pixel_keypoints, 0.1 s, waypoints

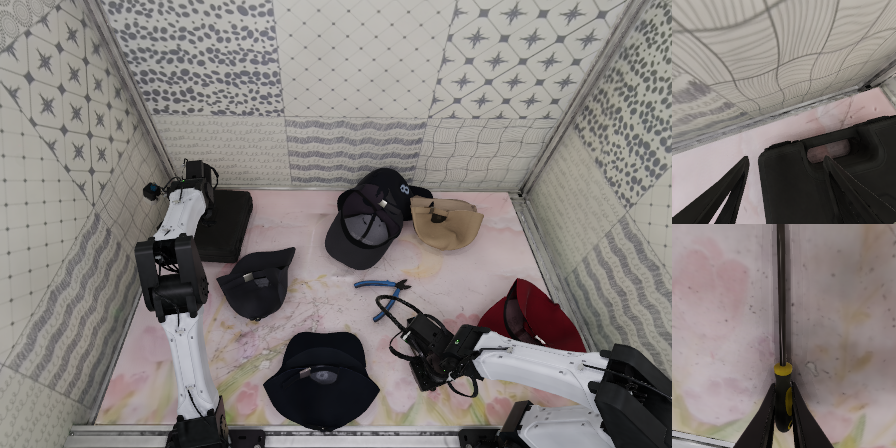R 209 349 840, -6 52 85, 94 -25 22, 17. L -442 6 983, -69 32 65, 30 -69 66, 79. Camera 884, 1 -63 -78

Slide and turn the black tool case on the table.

R606709500585727501595720499 L352476489351477497325509509
